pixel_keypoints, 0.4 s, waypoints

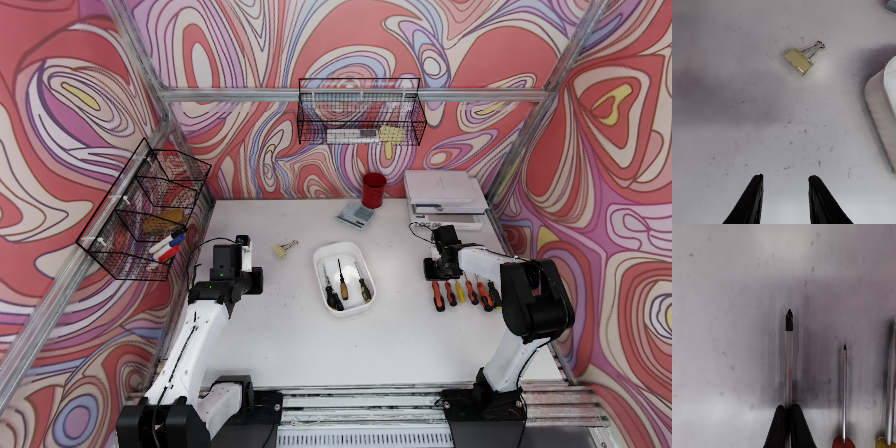R 324 167 997, 1 36 93, 100 0 -1, 4. L -232 145 834, 1 1 100, 100 -1 -1, 31. Camera 898, 0 -64 -77

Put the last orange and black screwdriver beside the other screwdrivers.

R610563500596575501600574501 L403590500425578500409578500
